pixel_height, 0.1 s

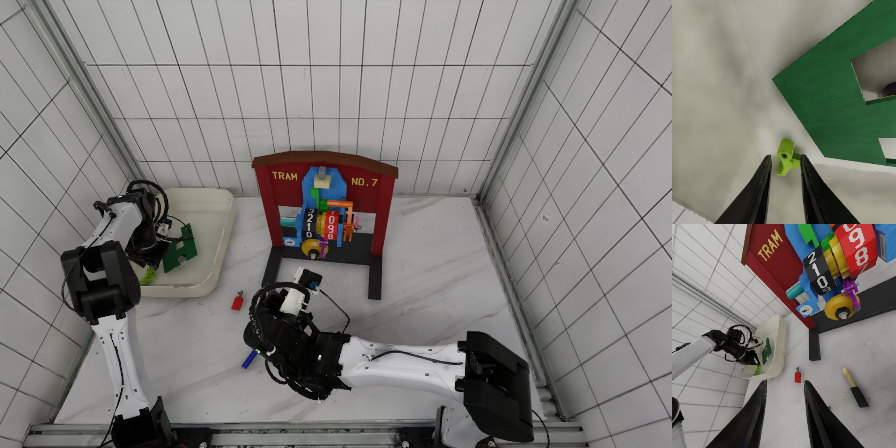R -126 649 363, -32 30 90, 75 66 5, 36. L -531 843 557, -25 97 -5, 96 24 -17, 29. Camera 880, 0 76 64, 100 0 0

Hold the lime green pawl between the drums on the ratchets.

R275292231500500500500 L151267027499500500501
